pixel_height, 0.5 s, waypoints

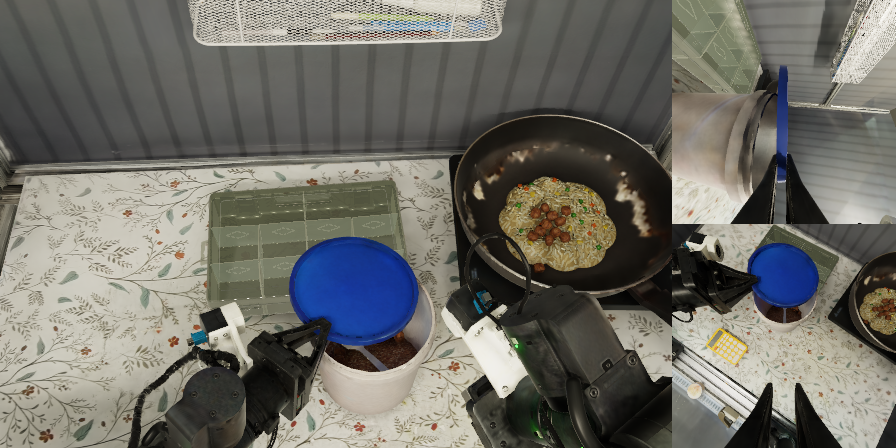R 132 627 232, -32 84 45, 82 0 58, 22. L -29 720 340, 60 16 78, 9 -99 13, 9. Camera 921, -1 83 56, 100 1 0

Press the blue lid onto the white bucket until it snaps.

R482392294 L331352191505512496491
